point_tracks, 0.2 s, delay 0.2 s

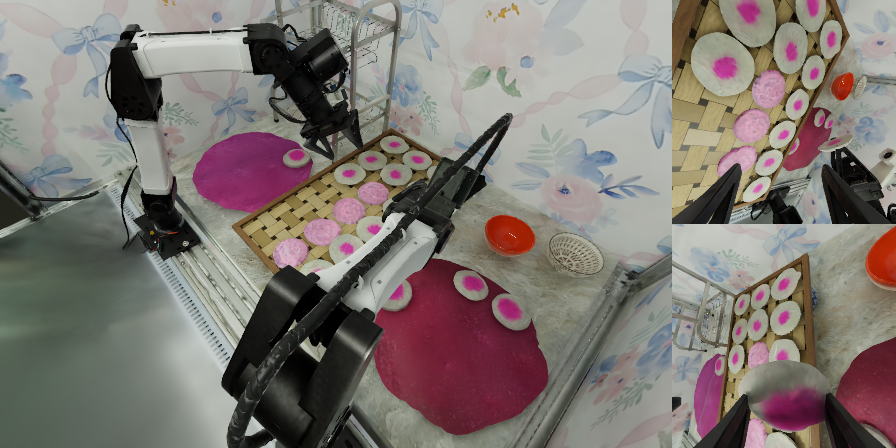R 173 -32 648, 18 -19 96, 57 82 6, 65. L 19 -166 702, 54 62 57, 79 -16 -59, 76. Camera 672, 0 -62 -79
0: (425.7, 218.7, 0.532)
1: (408.9, 191.2, 0.646)
2: (432.0, 225.2, 0.650)
10: (312.8, 103.7, 0.634)
11: (362.7, 142.4, 0.673)
12: (327.6, 155.2, 0.730)

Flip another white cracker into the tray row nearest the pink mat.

0: (401.6, 206.5, 0.495)
1: (387.9, 150.5, 0.565)
2: (404.2, 181.1, 0.605)
10: (309.6, 86.2, 0.595)
11: (361.3, 132.4, 0.603)
12: (318.3, 155.9, 0.634)
